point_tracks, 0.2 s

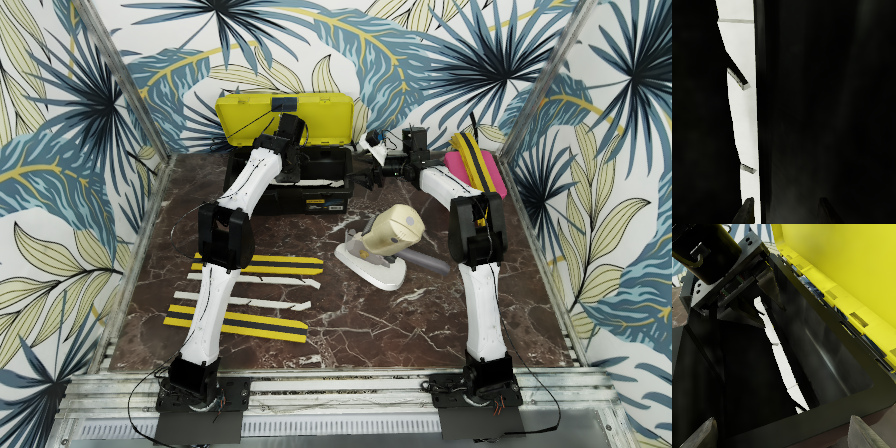R 51 -159 1013, -93 -5 37, 26 -77 57, 76. L -134 -160 1061, -2 3 100, -2 -100 3, 34. Camera 891, 1 -56 -83
0: (396.4, 166.8, 0.969)
1: (350.0, 179.3, 0.985)
2: (358.0, 156.0, 1.040)
10: (285.9, 161.2, 0.941)
11: (290.5, 160.5, 1.062)
12: (290.7, 178.9, 1.060)

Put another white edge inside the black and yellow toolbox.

0: (396.0, 169.3, 0.975)
1: (350.1, 182.1, 0.995)
2: (358.6, 159.4, 1.051)
10: (283.4, 157.9, 0.909)
11: (287.4, 157.9, 1.030)
12: (287.6, 177.1, 1.027)
